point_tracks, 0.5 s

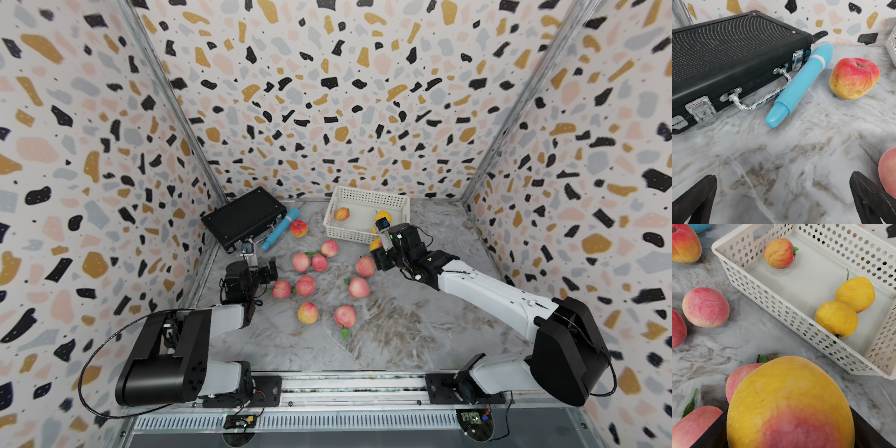R 152 84 761, -25 -8 96, 90 -39 20, 69. L -267 130 810, -4 -43 90, 100 -6 1, 94. Camera 790, 2 -64 -77
0: (401.0, 257.6, 0.646)
1: (370.3, 255.1, 0.752)
2: (393.5, 244.0, 0.770)
10: (249.7, 283.7, 0.702)
11: (276.2, 260.0, 0.811)
12: (243.6, 262.2, 0.809)

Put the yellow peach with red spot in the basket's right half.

0: (396.2, 232.2, 0.695)
1: (372.3, 230.2, 0.808)
2: (389.2, 222.8, 0.816)
10: (249.7, 283.7, 0.702)
11: (276.2, 260.0, 0.811)
12: (243.6, 262.1, 0.809)
